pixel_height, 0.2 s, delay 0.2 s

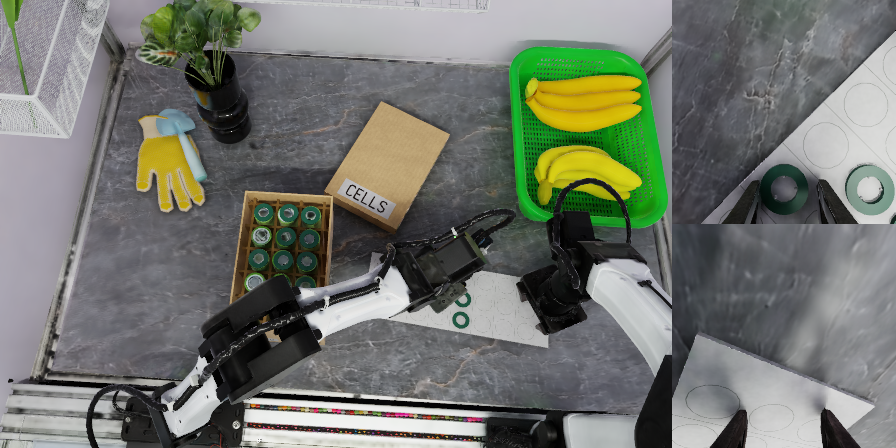R 359 883 155, -1 100 -9, 36 -8 -93, 49. L 200 884 220, 40 87 28, 57 0 -82, 37. Camera 901, 0 94 34, 100 0 0

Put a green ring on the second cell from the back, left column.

R534314016498500500501 L441276013499499502501
